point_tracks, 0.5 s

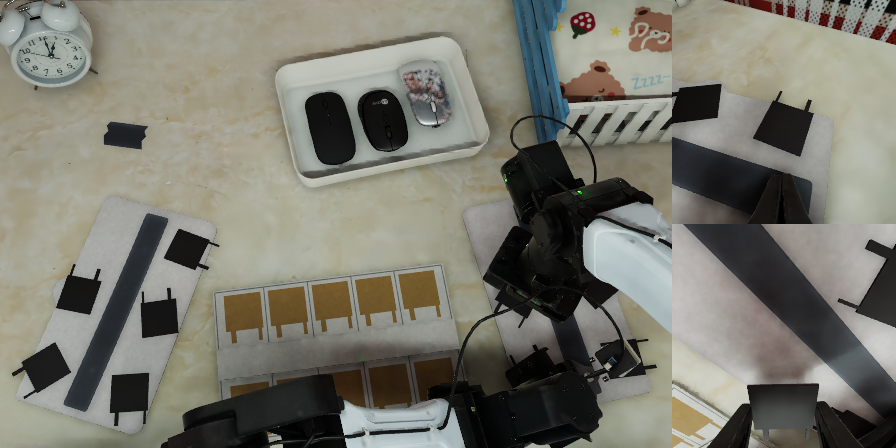R 225 83 862, -1 37 93, 84 51 -19, 43. L 301 184 850, 74 -16 65, 48 81 -35, 0. Camera 868, 1 -39 -92
0: (550.0, 260.5, 0.751)
1: (498.3, 278.9, 0.868)
2: (544.6, 306.2, 0.856)
10: (531.1, 410.4, 0.771)
11: (592.3, 384.7, 0.846)
12: (582.3, 370.0, 0.853)

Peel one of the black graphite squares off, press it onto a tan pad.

0: (518.8, 254.2, 0.733)
1: (470.1, 274.3, 0.849)
2: (513.3, 294.8, 0.842)
10: (510.0, 411.5, 0.704)
11: (575.8, 384.7, 0.782)
12: (565.1, 368.7, 0.789)
